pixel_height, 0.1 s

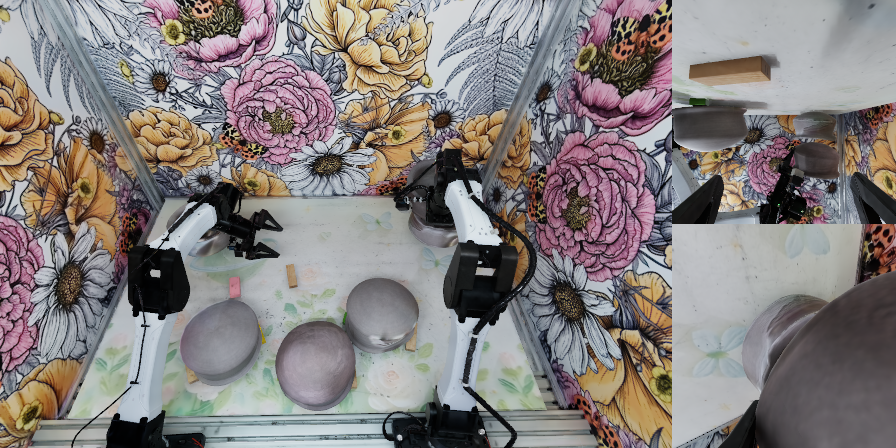R 282 694 647, 9 90 43, 10 -44 89, 43. L -168 757 599, 84 54 -1, 0 1 100, 93. Camera 862, 0 75 66, 100 0 0

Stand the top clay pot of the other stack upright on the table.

R411211199515479503496 L276241105500500500500
